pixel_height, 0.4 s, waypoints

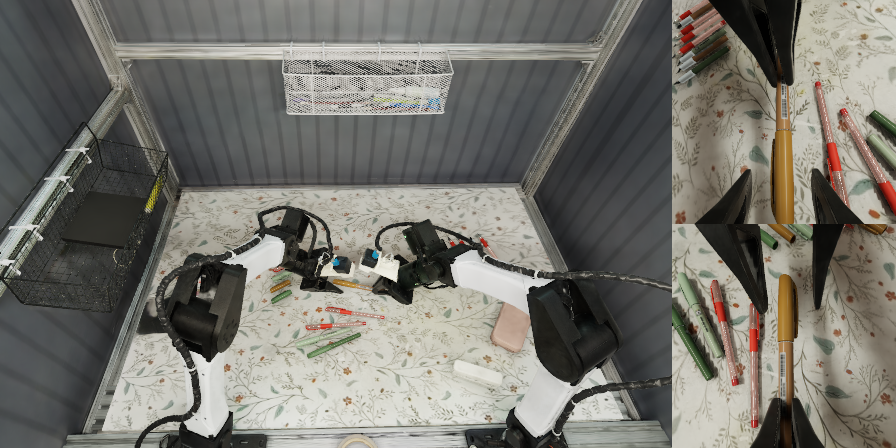R 96 798 465, -64 76 14, 23 1 97, 10. L 5 802 487, 75 66 -3, -24 23 -94, 46. Camera 877, -1 77 64, 100 1 0

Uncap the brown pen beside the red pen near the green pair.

R378289079500500500496 L340282073501498500499
